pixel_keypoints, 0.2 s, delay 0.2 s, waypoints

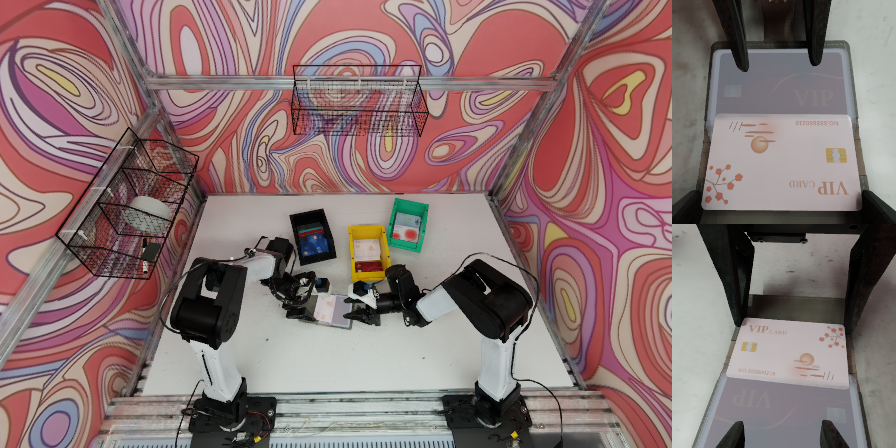R 34 246 906, -92 22 33, 6 -75 66, 43. L -62 235 915, 63 58 52, -17 75 -64, 85. Camera 878, 0 -64 -77

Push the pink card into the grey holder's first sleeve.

R552622505512648504513615514 L454595504482644504488600497
